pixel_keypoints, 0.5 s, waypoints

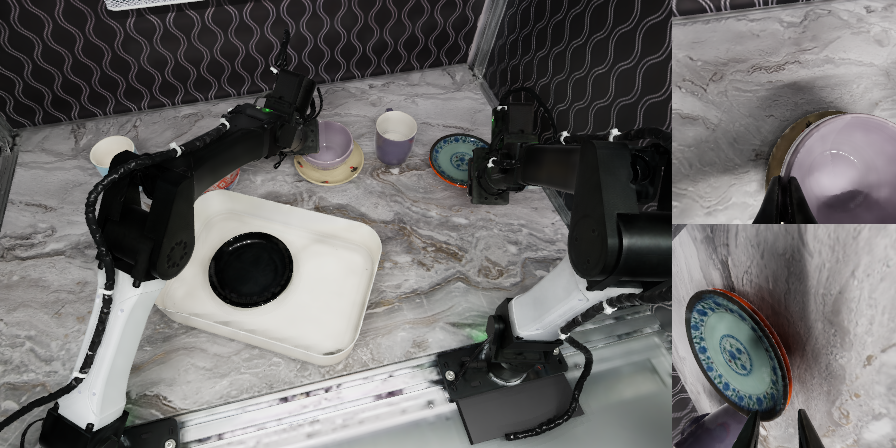R 278 -86 855, 0 0 100, -2 100 0, 27. L -76 -174 895, 9 -12 99, 100 -2 -9, 7. Camera 723, 0 -55 -84

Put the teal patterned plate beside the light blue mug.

R660430505638419504637459504 L452367499476374498451376500
